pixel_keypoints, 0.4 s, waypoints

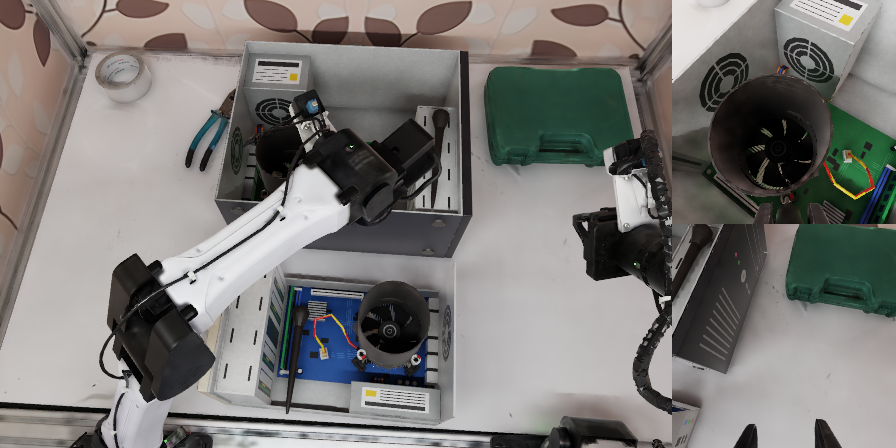R 314 -5 650, -10 -33 94, 99 -16 5, 29. L -31 -82 757, -37 -30 88, 87 -44 21, 17. Camera 857, -2 -41 -91

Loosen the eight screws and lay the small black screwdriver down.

R821552500 L513430474482401475470413479
